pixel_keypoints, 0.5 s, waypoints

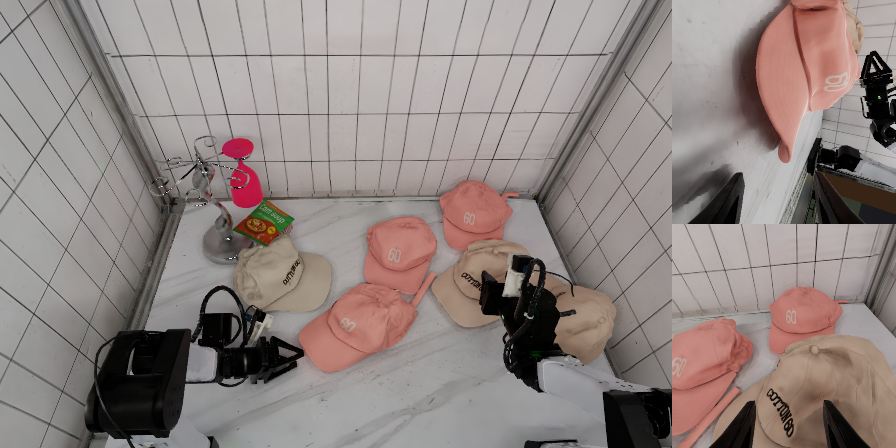R 363 120 888, 2 -54 84, 100 6 1, 48. L -92 299 874, 91 10 41, 37 -65 -66, 49. Camera 903, 0 -64 -77

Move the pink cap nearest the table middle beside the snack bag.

R679637500646578500673580500 L424696520480683523470700518
